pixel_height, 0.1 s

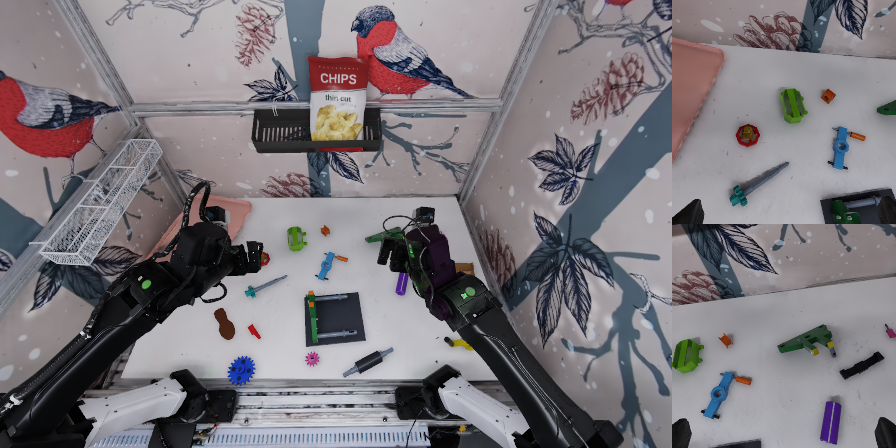R 160 569 416, -6 49 87, 99 16 -2, 96. L -234 566 402, 13 58 80, 99 -15 -5, 97. Camera 881, -1 77 64, 100 1 0

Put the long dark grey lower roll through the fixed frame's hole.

R418265331480501491500 L220267337485493513500
